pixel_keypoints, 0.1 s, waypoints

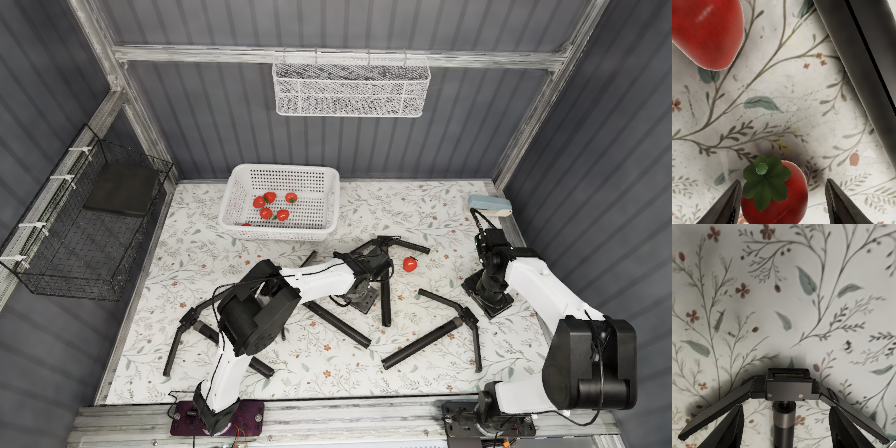R 372 204 893, 13 54 83, 48 70 -53, 58. L 55 205 963, 8 39 92, 84 47 -27, 58. Camera 912, 2 -60 -80

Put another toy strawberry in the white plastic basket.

R655590500632598502655639498 L518596500531619501509600498
